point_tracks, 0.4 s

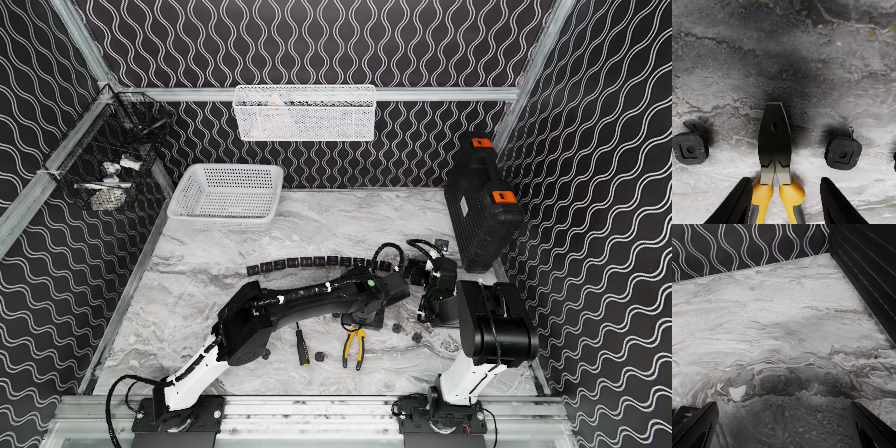R 265 112 962, 4 -41 91, 98 18 4, 93. L 70 258 865, 3 48 87, 98 15 -11, 49. Camera 879, 0 -63 -78
0: (434.1, 285.1, 0.852)
1: (406.3, 258.3, 0.960)
2: (443.0, 264.8, 0.964)
10: (364.1, 308.6, 0.761)
11: (374.7, 322.1, 0.862)
12: (349.5, 317.6, 0.869)

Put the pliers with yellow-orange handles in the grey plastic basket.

0: (434.1, 285.0, 0.852)
1: (406.3, 258.3, 0.960)
2: (443.0, 264.8, 0.964)
10: (362.5, 311.6, 0.773)
11: (373.4, 324.5, 0.874)
12: (348.8, 320.1, 0.882)
